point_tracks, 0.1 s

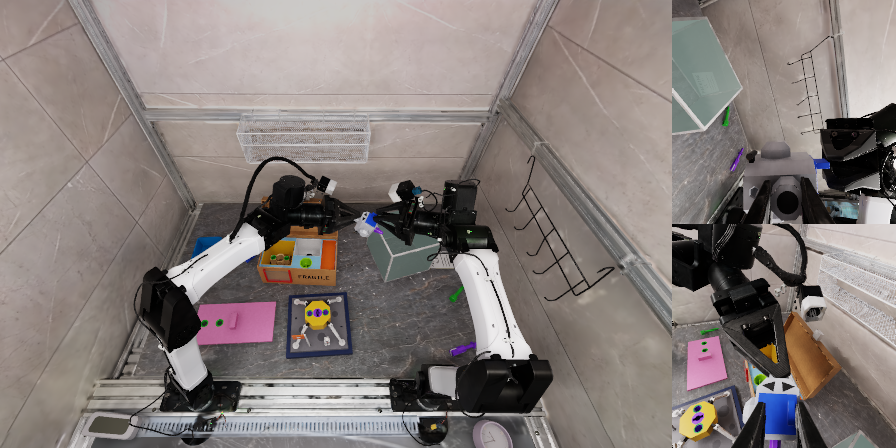R 109 -20 685, -88 -16 45, 40 -76 51, 21. L 46 -19 727, 96 2 26, 25 -46 -85, 19. Camera 905, 1 -65 -76
0: (430.3, 223.6, 0.630)
1: (377.4, 222.1, 0.675)
2: (382.8, 209.6, 0.695)
10: (308.3, 215.4, 0.695)
11: (356.0, 213.2, 0.710)
12: (351.5, 220.4, 0.743)

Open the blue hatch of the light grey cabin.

0: (426.7, 222.2, 0.640)
1: (375.1, 220.1, 0.687)
2: (380.7, 208.4, 0.707)
10: (308.4, 215.6, 0.696)
11: (354.9, 215.4, 0.719)
12: (352.6, 219.0, 0.736)
